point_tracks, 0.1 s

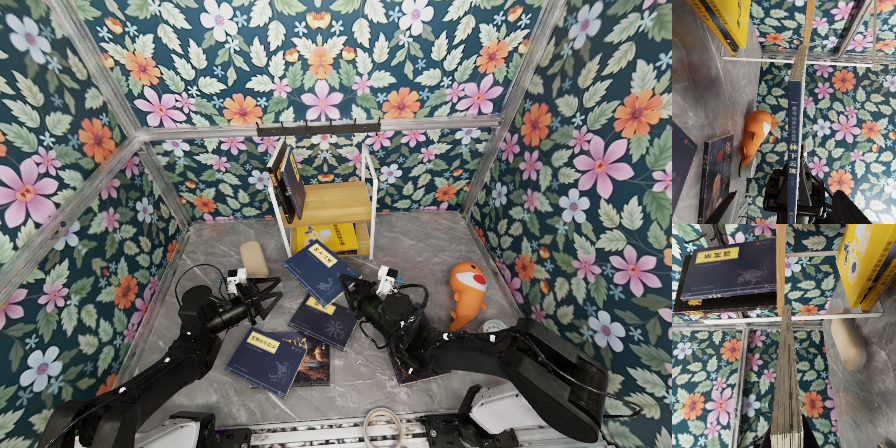R 21 145 723, -63 -51 58, 7 71 70, 8. L -153 165 716, 79 -36 49, 4 -77 -64, 55. Camera 821, -2 -70 -71
0: (377.8, 312.5, 0.654)
1: (344.1, 277.0, 0.713)
2: (344.5, 283.2, 0.733)
10: (230.5, 312.8, 0.657)
11: (275.0, 279.2, 0.692)
12: (277.6, 297.5, 0.740)

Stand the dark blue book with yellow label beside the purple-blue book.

0: (376.1, 314.6, 0.638)
1: (344.8, 276.0, 0.700)
2: (344.7, 280.4, 0.714)
10: (233.2, 306.7, 0.654)
11: (274.9, 269.7, 0.678)
12: (280.2, 286.6, 0.732)
